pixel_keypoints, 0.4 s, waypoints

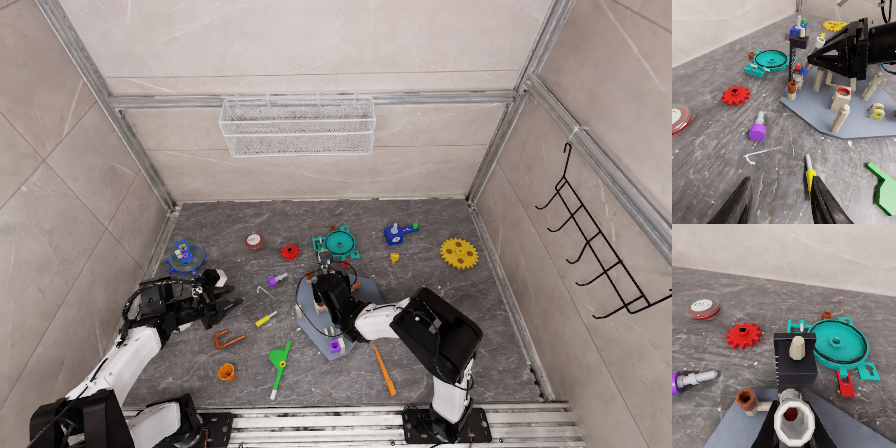R -33 138 924, -26 -45 85, 96 -23 17, 17. L -269 189 832, 73 -15 67, 60 61 -51, 39. Camera 896, -1 -64 -77

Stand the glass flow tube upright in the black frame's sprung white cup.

R498607505485568505493565502 L351630500404621497393593502
